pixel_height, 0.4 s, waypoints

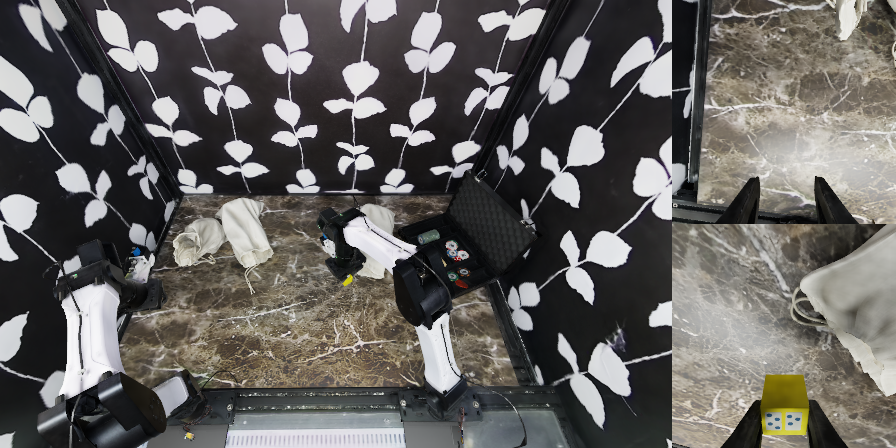R 37 795 447, 3 100 -3, 83 -1 56, 28. L -449 704 327, -5 95 32, 99 0 16, 40. Camera 877, 1 77 63, 100 -1 0

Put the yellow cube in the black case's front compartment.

R397253110502511502494 L155300173500500500501
